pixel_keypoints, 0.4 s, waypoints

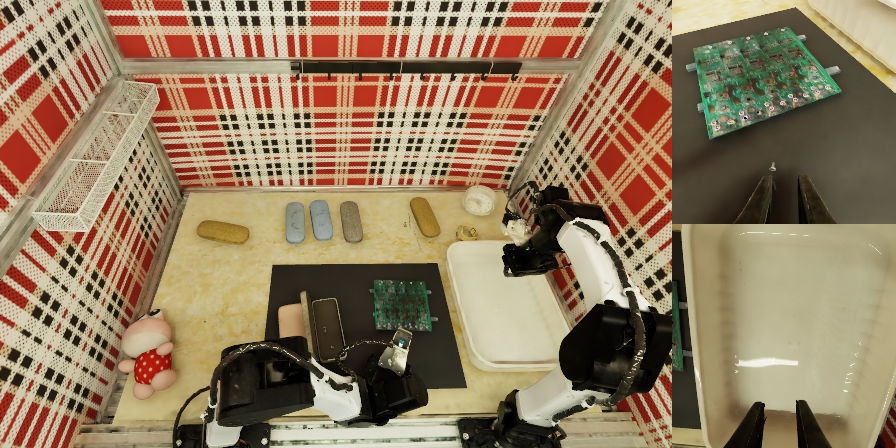R 420 113 848, -3 51 86, 99 -8 9, 20. L 145 312 855, 37 -26 89, 90 34 -27, 19. Camera 895, 1 -64 -77

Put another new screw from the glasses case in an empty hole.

R702537500666572500684570500 L547740502567693502550682502
